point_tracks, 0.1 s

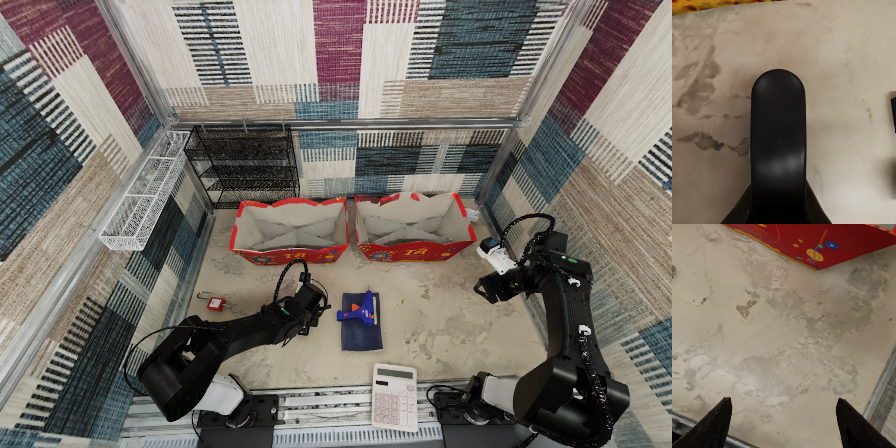R 415 162 781, -17 28 95, 90 -35 26, 77. L -93 264 907, 8 10 99, 99 8 -9, 26. Camera 903, -1 -64 -77
0: (523.8, 279.4, 0.668)
1: (475.2, 291.0, 0.768)
2: (502.5, 276.6, 0.794)
10: (298.6, 316.2, 0.788)
11: (313.6, 308.6, 0.905)
12: (299.3, 307.0, 0.909)

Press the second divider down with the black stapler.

0: (523.8, 279.4, 0.668)
1: (475.0, 291.1, 0.768)
2: (502.6, 276.5, 0.794)
10: (298.6, 316.1, 0.789)
11: (313.5, 308.5, 0.906)
12: (299.4, 307.0, 0.909)
